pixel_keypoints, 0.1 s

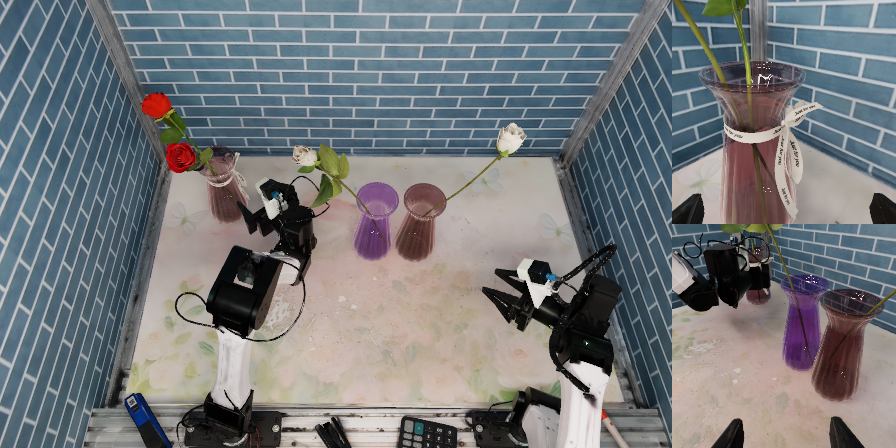R 316 117 1008, -76 -42 49, 63 -65 43, 46. L -189 -70 1223, -65 -64 41, 76 -57 32, 91. Camera 1158, 0 -54 -84

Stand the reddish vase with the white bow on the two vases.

R717633500649607499667570501 L450494510433432510397476500
